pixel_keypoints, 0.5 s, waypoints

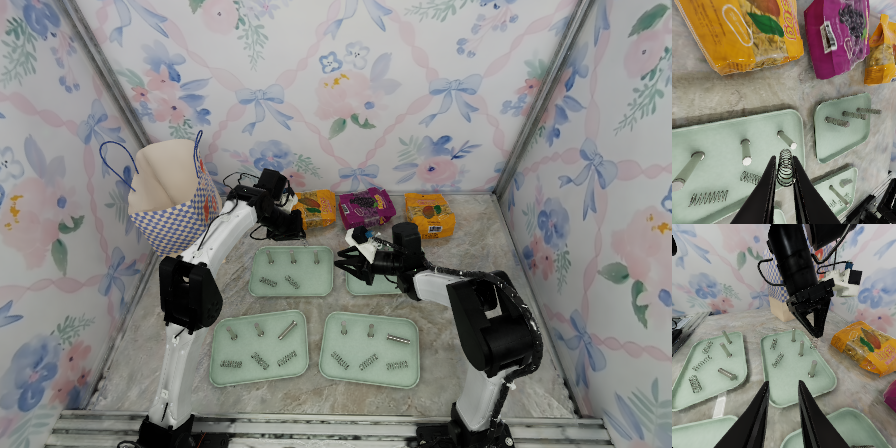R 13 90 873, -93 -4 38, 29 -72 64, 30. L -102 32 973, 45 37 81, 89 -21 -40, 16. Camera 878, -3 -64 -76

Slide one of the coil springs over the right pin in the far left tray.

R551558498502565495509539500 L442500517468520521462523513
